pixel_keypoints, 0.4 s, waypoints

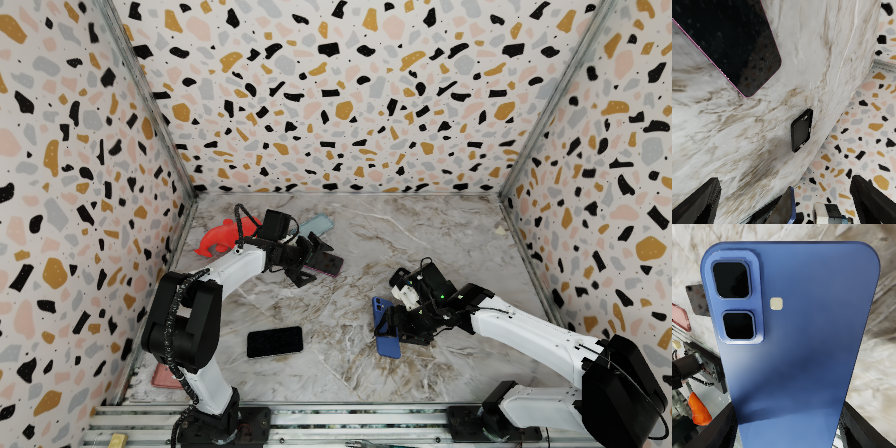R 129 267 805, -59 52 62, 81 36 46, 71. L -42 105 914, 68 22 70, 49 -85 -21, 93. Camera 893, 1 -64 -77

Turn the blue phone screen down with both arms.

R585649503546677533578681503 L459527551490525586468577536
